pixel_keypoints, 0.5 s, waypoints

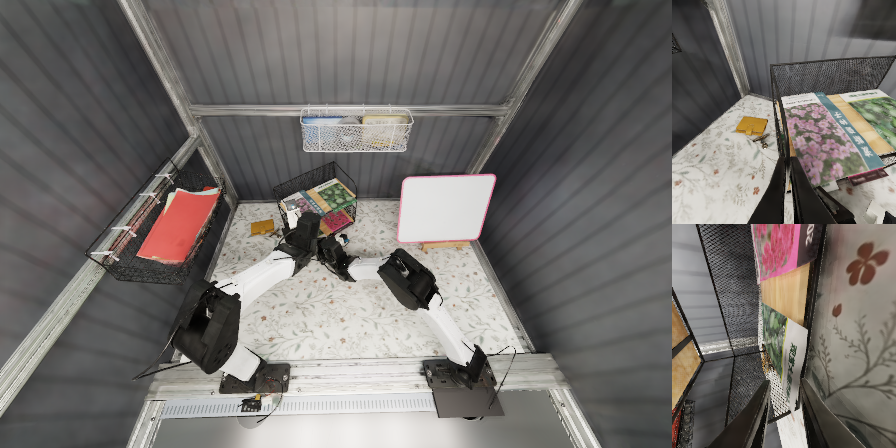R -91 84 919, -55 -32 77, 23 83 51, 29. L -151 -11 765, -38 -45 81, 91 -33 25, 4. Camera 797, -1 -63 -78

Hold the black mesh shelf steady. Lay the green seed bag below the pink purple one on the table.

R496546495479522497481526482 L467520499461493496457494500
